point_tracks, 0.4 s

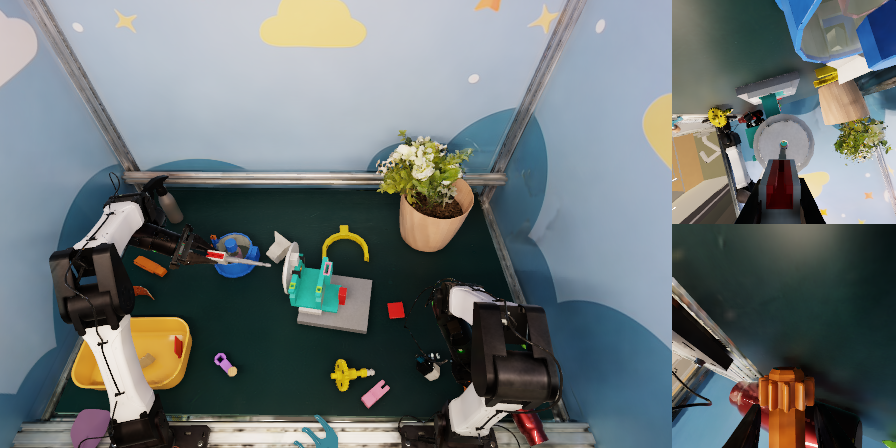R 325 363 816, 43 85 30, 24 -42 87, 41. L -306 82 894, 87 33 37, 18 -90 39, 22. Camera 898, 0 -63 -77
0: (461.3, 343.4, 0.781)
1: (479.7, 394.3, 0.790)
2: (476.9, 372.7, 0.843)
10: (163.3, 241.7, 0.849)
11: (216.1, 249.0, 0.903)
12: (210.9, 264.7, 0.886)

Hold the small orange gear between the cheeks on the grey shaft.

0: (461.4, 343.4, 0.781)
1: (478.8, 386.7, 0.807)
2: (477.8, 379.6, 0.825)
10: (163.3, 241.7, 0.849)
11: (214.7, 253.0, 0.898)
12: (212.2, 260.5, 0.890)
